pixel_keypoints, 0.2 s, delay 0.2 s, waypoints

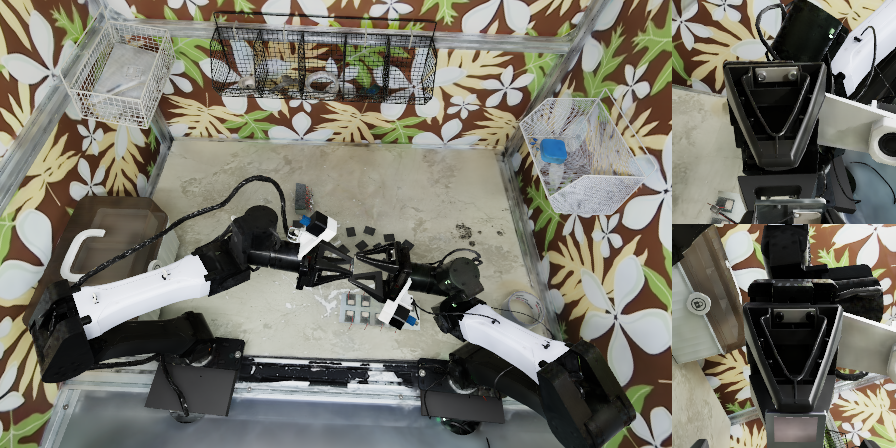R 44 86 715, -98 -17 -11, 19 -71 -68, 65. L 19 82 706, 97 19 11, -5 69 -72, 28. Camera 926, 2 -52 -85

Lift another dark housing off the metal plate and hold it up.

R581580499517585500528543499 L451548508511574517512554503
